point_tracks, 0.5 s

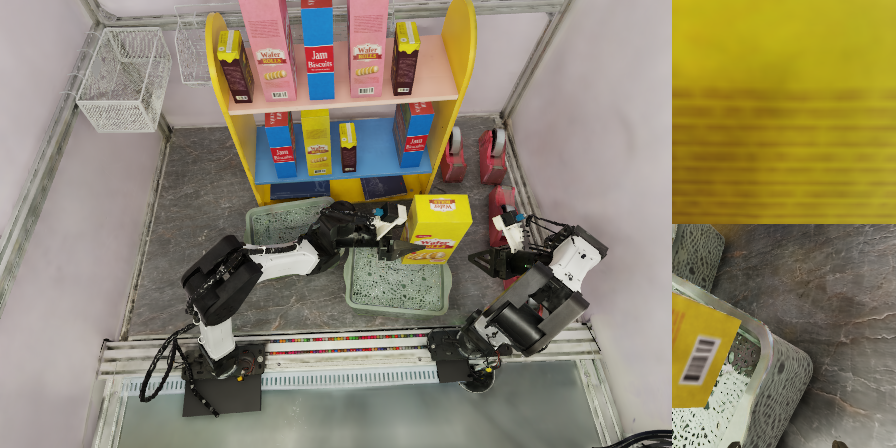R 342 80 909, -68 -7 73, 73 -8 68, 40. L 181 23 842, 100 -1 -1, 1 88 -47, 57. Camera 992, -2 -47 -88
0: (530.9, 264.5, 0.821)
1: (472.0, 259.2, 0.888)
2: (484.0, 255.6, 0.929)
10: (363.4, 234.8, 0.843)
11: (419.2, 249.9, 0.824)
12: (415.5, 219.1, 0.860)

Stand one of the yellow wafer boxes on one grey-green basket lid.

0: (530.9, 264.5, 0.821)
1: (472.0, 259.2, 0.889)
2: (484.0, 255.6, 0.929)
10: (358.6, 235.8, 0.843)
11: (413.0, 253.7, 0.820)
12: (412.6, 225.5, 0.852)
